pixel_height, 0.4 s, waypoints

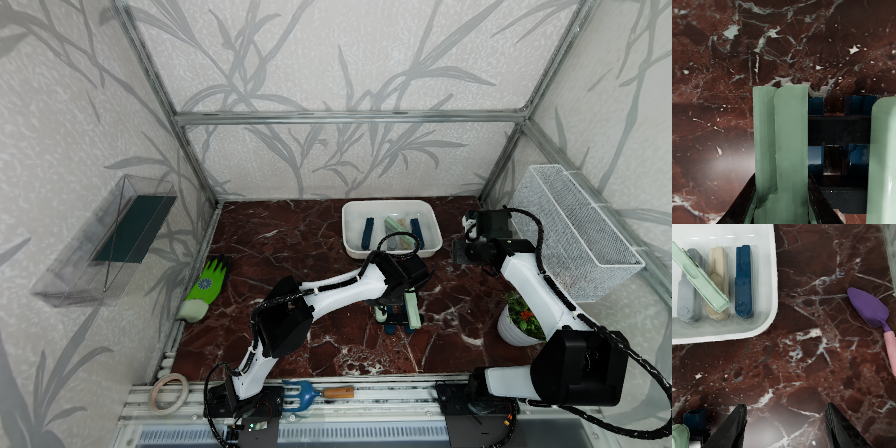R 376 709 479, 3 83 56, 100 0 -4, 53. L 122 780 373, 1 95 32, 100 -1 1, 30. Camera 882, -1 77 64, 100 1 0

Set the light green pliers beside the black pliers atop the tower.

R463253156492494501501 L386299096500499502497
